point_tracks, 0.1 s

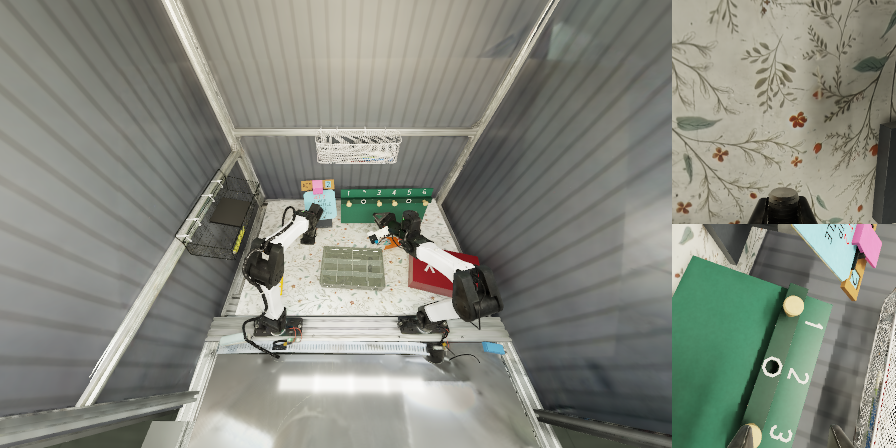R 187 -29 874, -59 -43 68, -34 -63 -70, 38. L -144 78 955, -17 38 91, 1 -92 39, 15. Camera 897, -2 -61 -79
0: (397.4, 229.3, 0.792)
1: (377.5, 221.7, 0.894)
2: (375.1, 213.6, 0.854)
10: (308.5, 231.0, 0.846)
11: (307.9, 236.0, 0.962)
12: (307.4, 242.6, 0.948)

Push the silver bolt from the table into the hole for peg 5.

0: (399.0, 231.8, 0.790)
1: (380.0, 225.8, 0.898)
2: (377.4, 216.8, 0.863)
10: (313.8, 228.6, 0.824)
11: (315.5, 232.4, 0.942)
12: (315.3, 236.3, 0.937)
